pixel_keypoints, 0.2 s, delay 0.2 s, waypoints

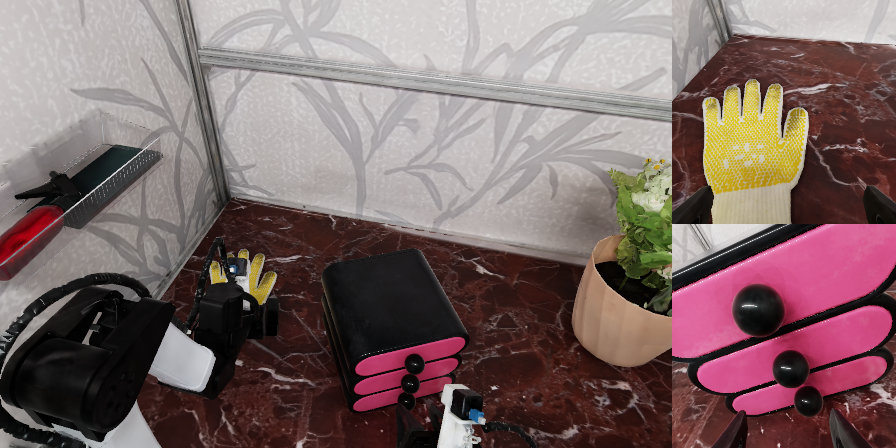R 124 288 679, -25 -43 87, 93 15 34, 53. L -171 147 865, 4 -28 96, 100 5 -3, 94. Camera 760, 0 -75 -66

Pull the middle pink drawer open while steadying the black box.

R613865524558766524597767519
